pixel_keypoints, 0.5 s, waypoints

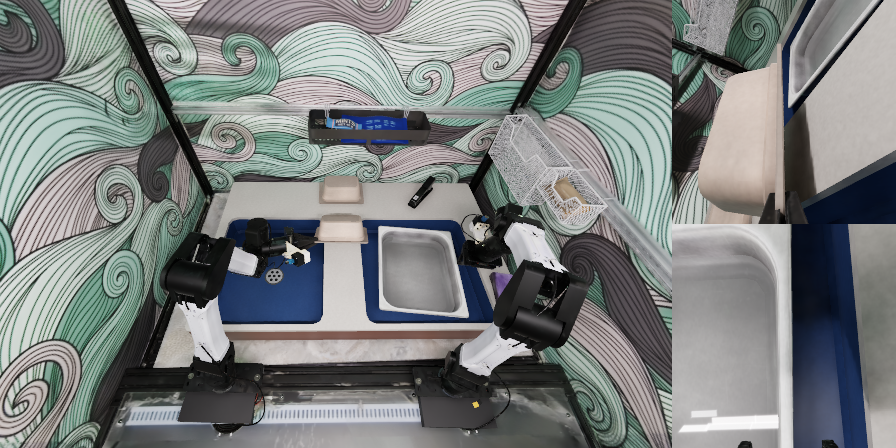R 411 121 855, -13 44 89, 98 18 6, 41. L -71 54 880, 94 -14 31, 1 92 38, 3. Camera 857, 2 -63 -77

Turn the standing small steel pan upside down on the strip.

R654538502619555501640561502 L444510539479497533479492532
